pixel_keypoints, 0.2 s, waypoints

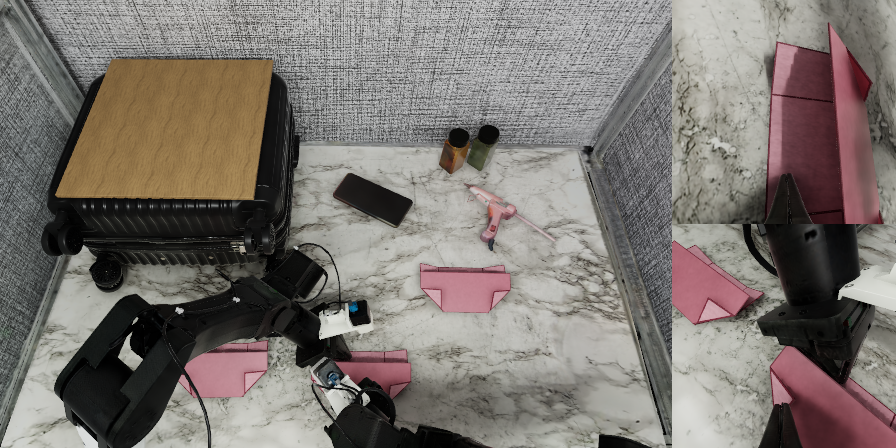R -4 273 773, -49 -19 85, 75 -58 30, 0. L 15 234 853, 66 56 50, 0 67 -75, 0. Camera 862, -1 -53 -85

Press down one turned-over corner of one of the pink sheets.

R532807554489754548498741547 L459653511505704512505690512
